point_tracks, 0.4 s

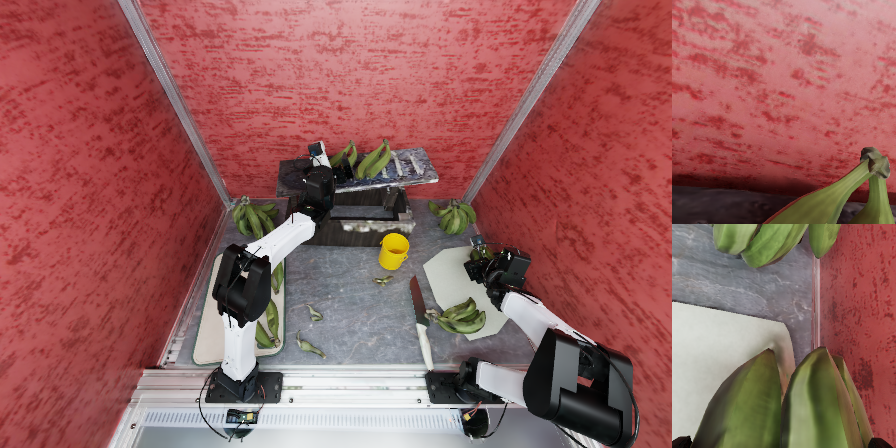R 498 120 775, 31 -24 92, 84 -38 -39, 72. L -17 -210 738, 9 -82 56, 94 -11 -32, 90. Camera 797, 1 -63 -77
0: (494.8, 275.3, 0.664)
1: (468.8, 263.8, 0.793)
2: (498.5, 255.0, 0.757)
10: (326.3, 186.1, 0.671)
11: (347.0, 155.5, 0.721)
12: (315.1, 162.1, 0.755)

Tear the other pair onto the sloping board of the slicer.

0: (492.8, 277.7, 0.693)
1: (471.8, 268.2, 0.819)
2: (498.1, 262.9, 0.786)
10: (326.6, 188.9, 0.683)
11: (346.9, 159.9, 0.739)
12: (315.2, 166.2, 0.771)
